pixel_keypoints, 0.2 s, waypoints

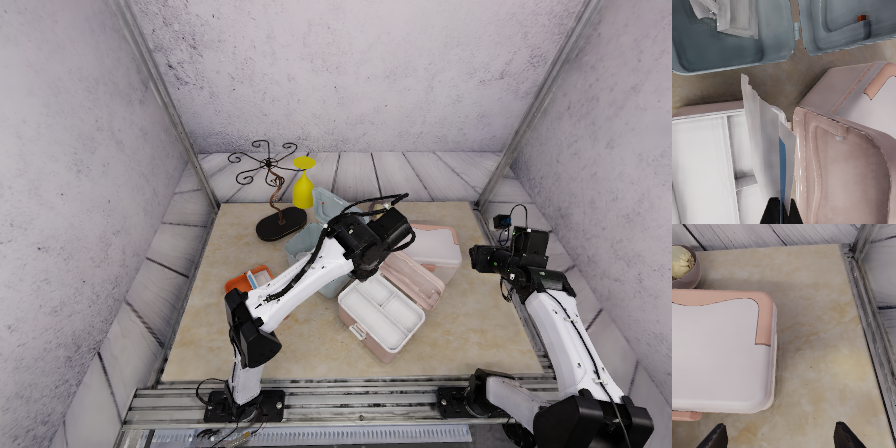R 415 80 797, 3 -15 99, 100 4 -3, 61. L 81 97 734, 12 23 97, 69 -72 9, 1. Camera 900, 1 -65 -76

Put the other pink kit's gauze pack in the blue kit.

R670561500630541500662543500 L525533539525540534521546535
